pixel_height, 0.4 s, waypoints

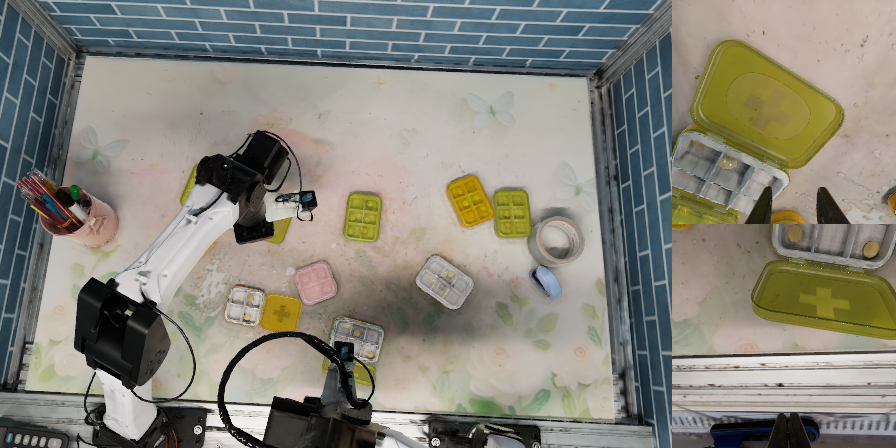R -6 838 -119, -8 100 4, 99 9 -11, 2. L -150 885 209, -2 100 -2, 23 -1 -97, 26. Camera 948, 0 97 23, 100 0 0

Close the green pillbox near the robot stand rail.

R333403075533515485500 L256224063499499500501
